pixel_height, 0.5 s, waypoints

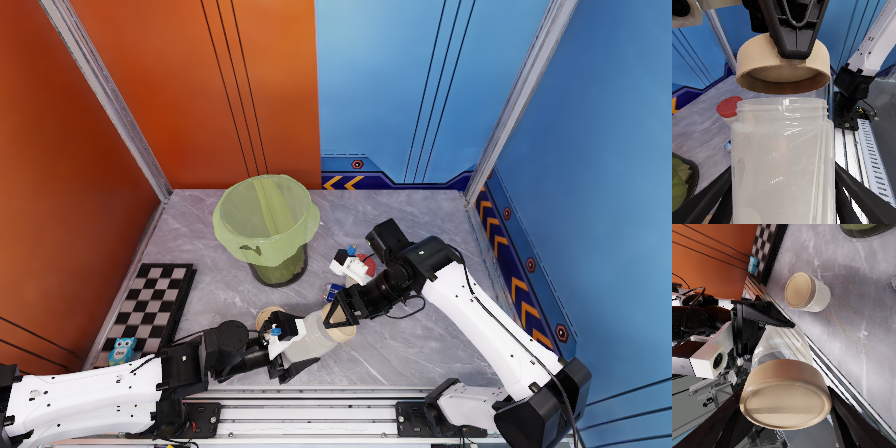R 14 616 261, -69 70 -19, 56 69 46, 83. L -57 678 240, 87 35 35, 34 10 -93, 83. Camera 868, 0 77 64, 100 0 0

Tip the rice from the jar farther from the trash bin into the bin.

R335322242500497497491 L308340190500500500491
